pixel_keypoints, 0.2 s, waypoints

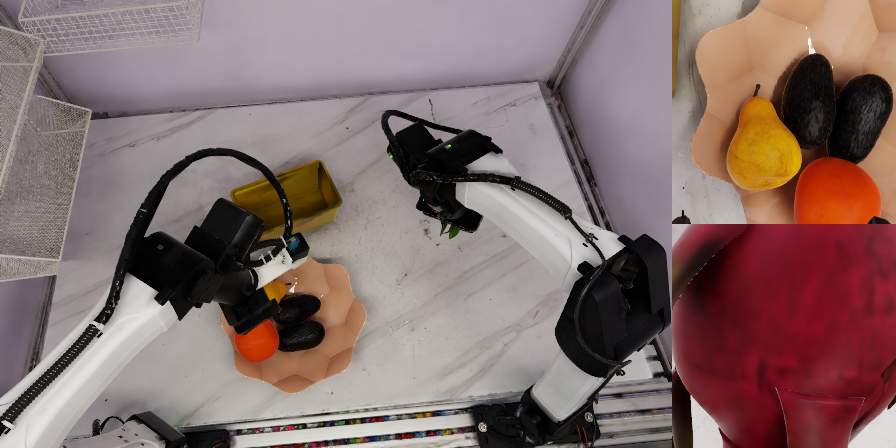R 216 -23 813, 39 15 91, 83 37 -41, 38. L -122 105 734, 22 25 94, 49 81 -33, 75. Camera 869, -1 -46 -89

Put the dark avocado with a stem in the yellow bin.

R611456497610468495635483501 L393590488436655482416578489
